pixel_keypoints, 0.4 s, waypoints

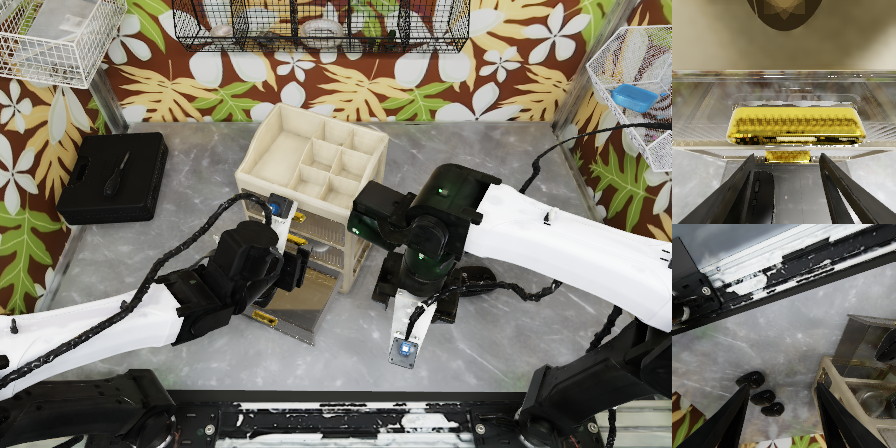R 110 125 636, 0 59 80, -95 -25 18, 66. L -79 33 749, 35 -34 87, 91 34 -23, 67. Camera 761, 0 -60 -80

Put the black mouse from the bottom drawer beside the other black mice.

R535548543554620543498591539 L383590457446557469398530468
